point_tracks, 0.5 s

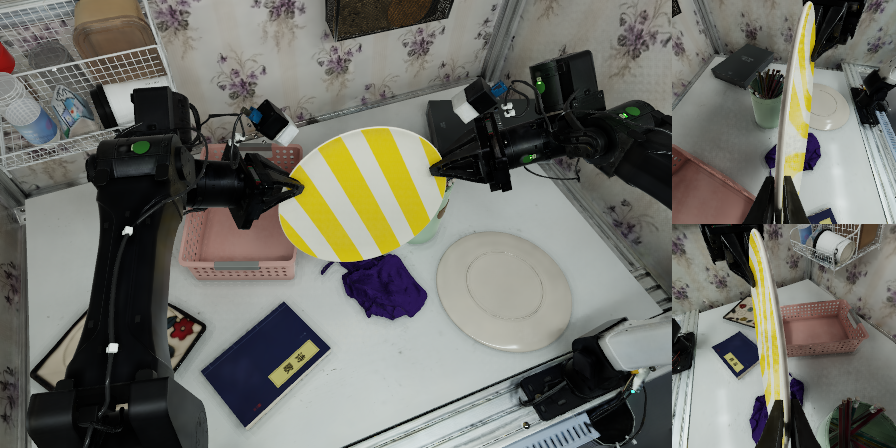R 150 -83 649, -92 22 33, 5 -77 64, 4. L -60 -51 615, 79 -2 61, 46 69 -56, 4. Camera 779, 0 -56 -83
0: (527.6, 143.5, 0.610)
1: (440.5, 172.1, 0.641)
2: (438.8, 160.6, 0.657)
10: (208.0, 183.2, 0.541)
11: (296.1, 192.1, 0.608)
12: (289.0, 180.8, 0.622)

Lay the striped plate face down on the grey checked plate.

0: (528.0, 143.0, 0.610)
1: (442.0, 179.0, 0.631)
2: (438.1, 153.2, 0.666)
10: (207.8, 183.2, 0.542)
11: (295.3, 191.7, 0.610)
12: (289.5, 182.4, 0.621)
